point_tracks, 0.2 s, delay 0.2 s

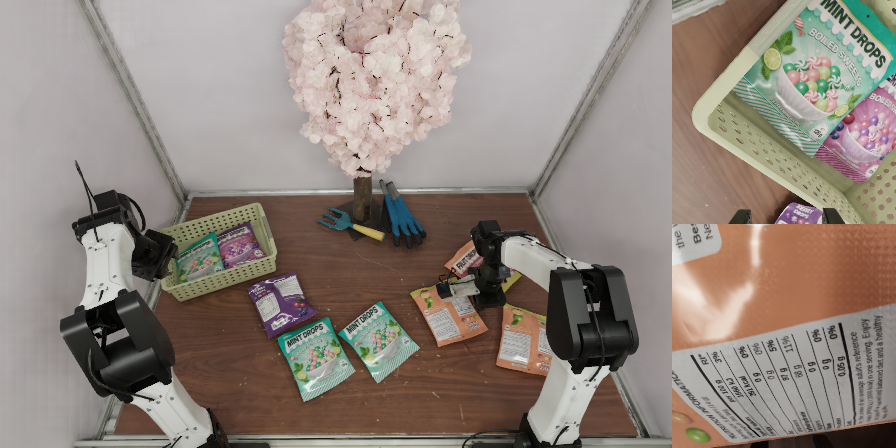R 361 199 944, 7 64 76, -3 -76 65, 23. L -387 95 871, 10 35 93, 33 -90 30, 34. Camera 882, -2 -64 -76
0: (489.8, 277.1, 0.853)
1: (480.7, 310.1, 0.930)
2: (476.1, 295.0, 0.958)
10: (140.2, 250.3, 0.759)
11: (175.8, 254.0, 0.878)
12: (165.3, 275.4, 0.863)

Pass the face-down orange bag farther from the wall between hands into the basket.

0: (474.4, 278.3, 0.851)
1: (463.3, 311.0, 0.930)
2: (460.8, 295.6, 0.957)
10: (140.2, 250.2, 0.759)
11: (175.9, 254.0, 0.879)
12: (165.2, 275.4, 0.862)
